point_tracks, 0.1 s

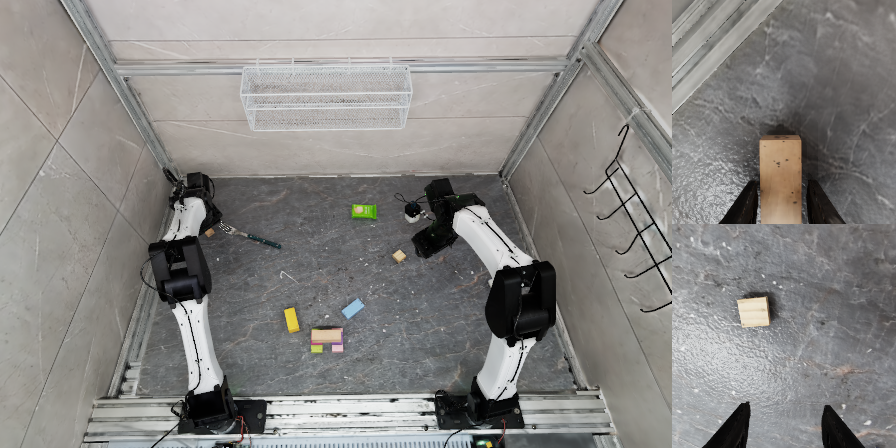R 252 70 988, -8 44 89, 84 -45 30, 48. L -424 5 1131, -30 29 91, 69 -60 41, 30. Camera 964, 0 -55 -83
0: (440.9, 230.7, 0.880)
1: (416.6, 254.8, 0.977)
2: (435.3, 243.2, 0.998)
10: (201.9, 213.9, 1.022)
11: (210.3, 221.1, 1.142)
12: (197.1, 230.4, 1.121)

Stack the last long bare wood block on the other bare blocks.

0: (440.8, 230.9, 0.880)
1: (416.5, 254.9, 0.977)
2: (435.2, 243.3, 0.998)
10: (201.9, 213.4, 1.022)
11: (206.7, 223.2, 1.136)
12: (200.8, 227.4, 1.126)
